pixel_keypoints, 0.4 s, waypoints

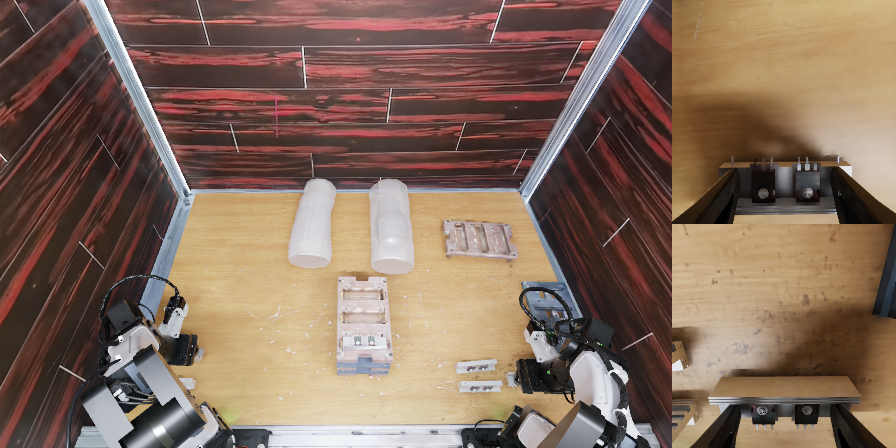R 449 357 819, -1 50 87, 100 1 0, 62. L -373 304 871, 3 34 94, 100 3 -4, 61. Camera 890, -1 -63 -78

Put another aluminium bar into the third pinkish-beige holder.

R722724504685735504702736504 L323685500365688500330685500
